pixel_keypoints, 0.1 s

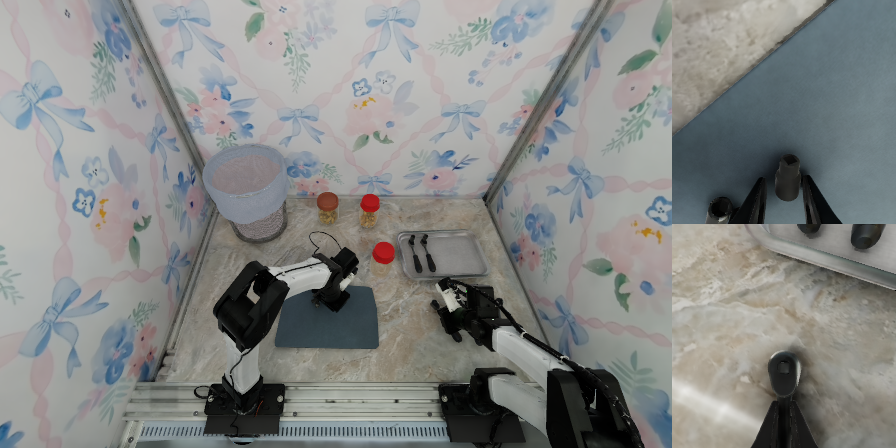R 334 277 908, -23 11 97, 92 -29 25, 10. L -11 253 926, 5 57 82, 76 51 -40, 26. Camera 901, 1 -63 -78

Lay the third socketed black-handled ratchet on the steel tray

R630643500602633501608629499 L494596500499620506494615494
